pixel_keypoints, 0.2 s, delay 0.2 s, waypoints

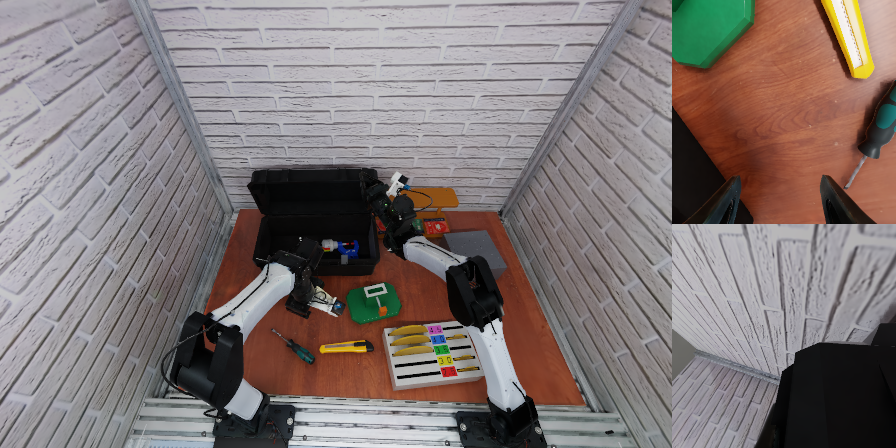R 85 -147 898, -48 -82 32, 0 37 93, 7. L -76 233 835, 12 57 82, -41 78 -48, 56. Camera 894, -2 -65 -76

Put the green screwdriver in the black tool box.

R547476501527429507527433497 L464614481463659476479619485
